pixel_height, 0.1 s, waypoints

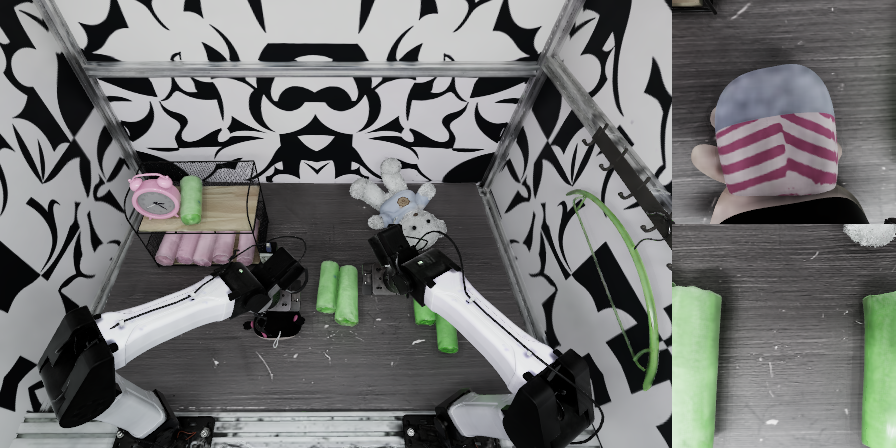R 136 736 418, -1 87 48, 100 0 2, 86. L -135 782 401, 0 88 48, 100 0 -1, 86. Camera 899, 1 79 62, 100 -2 0

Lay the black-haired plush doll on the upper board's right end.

R390279164500500500501 L274294117500500501501
